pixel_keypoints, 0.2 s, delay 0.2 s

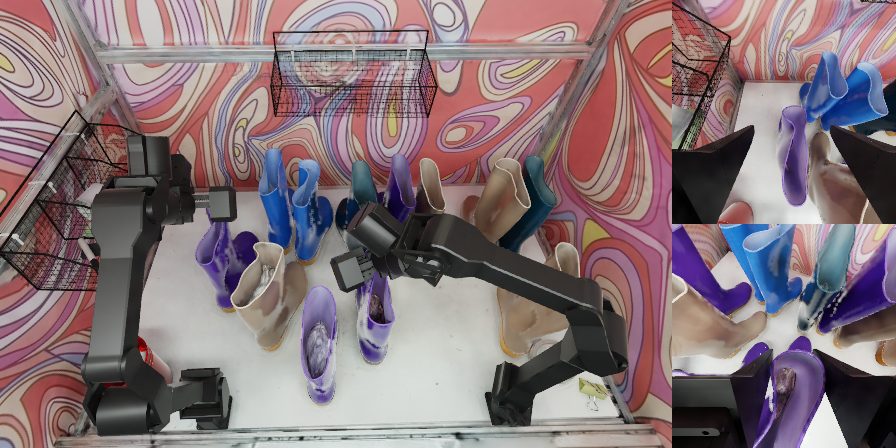R 66 63 727, -26 6 96, 90 -34 27, 40. L -269 -37 721, -1 -8 100, 100 -4 1, 86. Camera 874, -1 -64 -77

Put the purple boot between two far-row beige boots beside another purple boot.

R558561523528560527537554512 L334475500387470500335473500
